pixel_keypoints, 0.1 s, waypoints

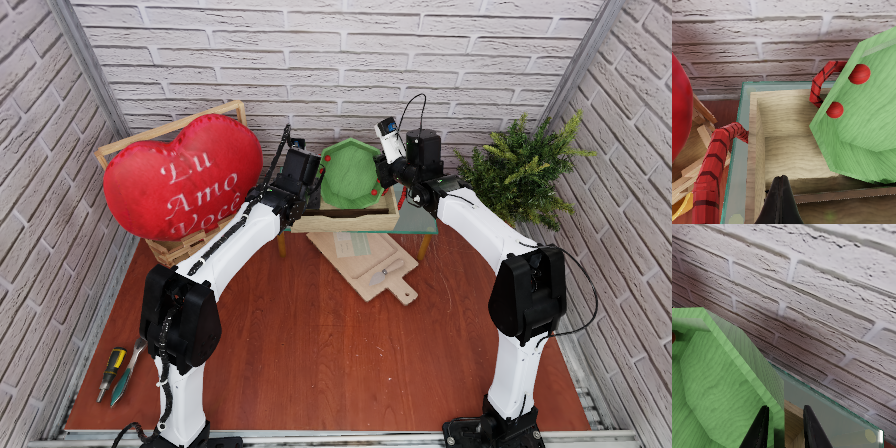R 111 -163 925, -39 -42 82, 87 -45 18, 24. L -85 -87 899, 0 -25 97, 100 3 1, 0. Camera 883, 4 -63 -77

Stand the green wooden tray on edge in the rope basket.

R570422499535407498554393499 L460459499469446499461446499
